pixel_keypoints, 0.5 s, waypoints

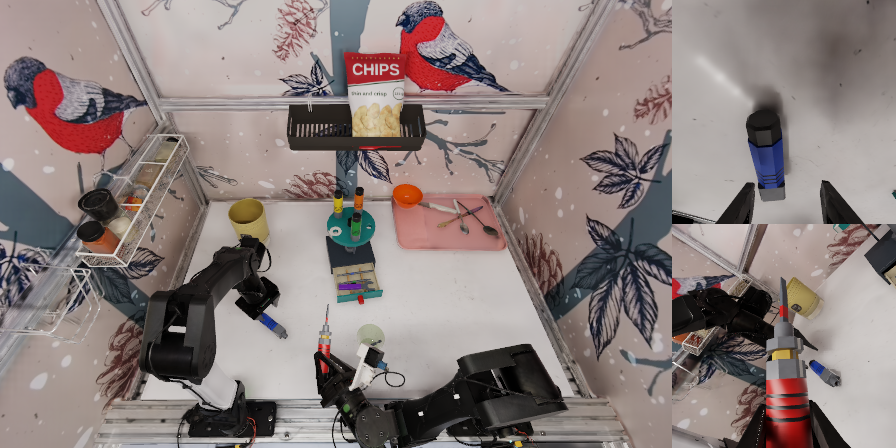R -29 296 688, -56 -62 55, 48 30 82, 26. L -193 246 880, 18 69 70, 64 -63 45, 43. Camera 885, 0 -65 -76

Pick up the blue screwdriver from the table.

R519775500485700516489699485 L415598504438620505420649496
